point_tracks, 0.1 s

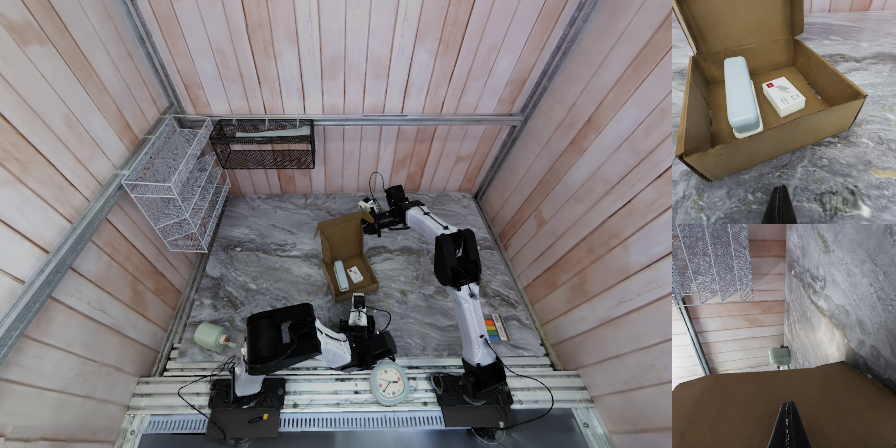R 60 16 956, -96 27 10, 25 59 77, 0. L 63 267 870, 2 -48 88, 100 3 -1, 0. Camera 878, -1 -64 -77
0: (386.8, 219.3, 0.944)
1: (352.6, 226.9, 0.948)
2: (353.7, 230.3, 0.963)
10: (357.6, 340.1, 0.765)
11: (359.0, 308.0, 0.870)
12: (352.7, 307.8, 0.870)

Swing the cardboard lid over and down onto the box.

0: (386.8, 219.3, 0.943)
1: (352.6, 227.0, 0.948)
2: (353.7, 230.3, 0.963)
10: (357.9, 340.0, 0.763)
11: (359.4, 307.9, 0.868)
12: (353.1, 307.7, 0.868)
